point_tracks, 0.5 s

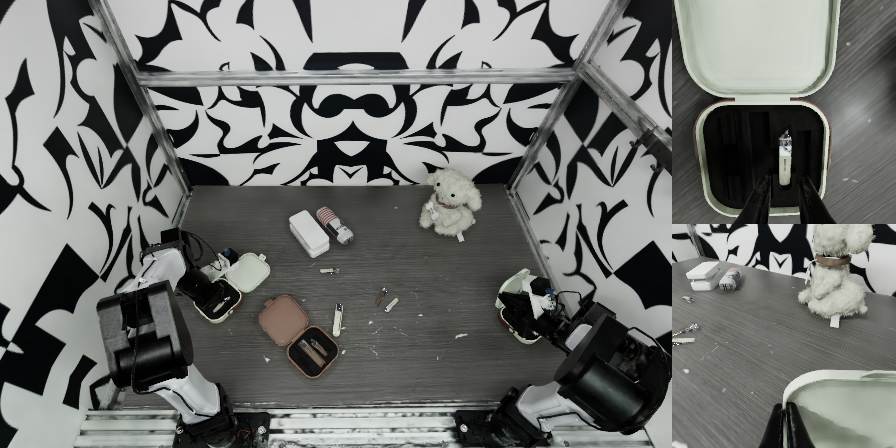R 424 184 871, -54 -43 72, 83 -43 37, 2. L -314 192 909, 18 49 86, 78 47 -42, 18. Camera 885, 1 -63 -78
0: (551.5, 327.6, 0.784)
1: (501.4, 299.0, 0.867)
2: (507.0, 294.7, 0.875)
10: (192.5, 281.5, 0.806)
11: (221.3, 301.2, 0.901)
12: (212.2, 293.2, 0.917)

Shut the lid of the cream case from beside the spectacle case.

0: (551.7, 329.0, 0.785)
1: (502.1, 299.3, 0.866)
2: (507.2, 295.3, 0.873)
10: (192.5, 281.5, 0.806)
11: (221.1, 301.0, 0.901)
12: (212.3, 293.3, 0.916)
